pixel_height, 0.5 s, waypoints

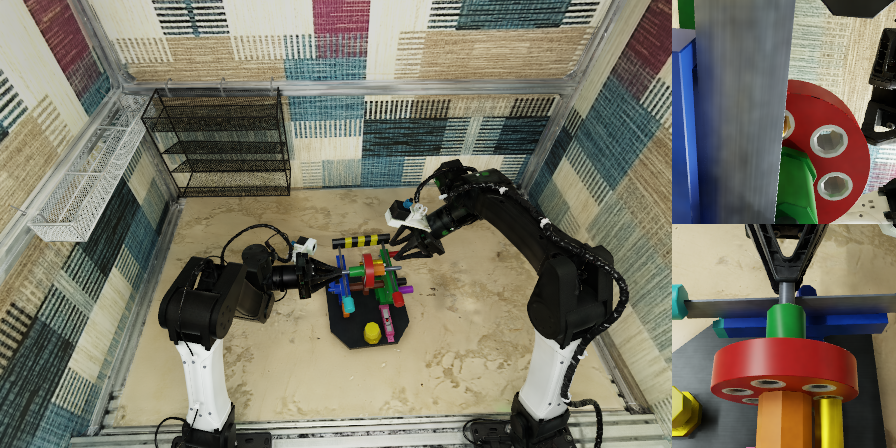R 129 660 496, -75 65 -11, -11 5 99, 38. L -9 727 477, 100 0 9, -1 -100 8, 10. Camera 872, -1 76 65, 100 1 0

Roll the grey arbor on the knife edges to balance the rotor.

R397249212500500500501 L335271145501498499490
